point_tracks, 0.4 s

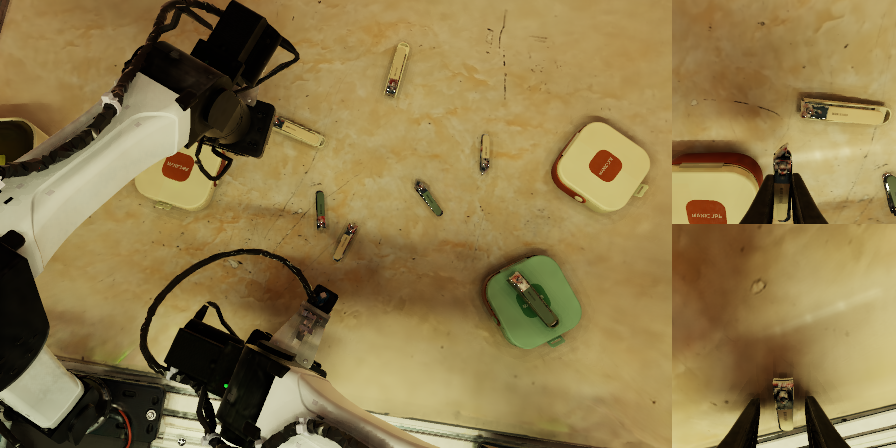R -69 192 729, 0 18 98, 85 51 -9, 32. L -125 -123 735, 3 -1 100, 96 29 -3, 11. Camera 767, 0 -18 -98
0: (273.6, 377.4, 0.611)
1: (267.0, 358.4, 0.731)
2: (300.3, 379.7, 0.726)
10: (220.2, 114.6, 0.615)
11: (253.0, 135.2, 0.735)
12: (231.1, 128.5, 0.736)

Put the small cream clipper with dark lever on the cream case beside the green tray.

0: (274.2, 377.1, 0.612)
1: (268.0, 358.6, 0.732)
2: (301.3, 379.8, 0.727)
10: (162.8, 135.9, 0.600)
11: (203.0, 145.4, 0.720)
12: (188.1, 142.4, 0.720)
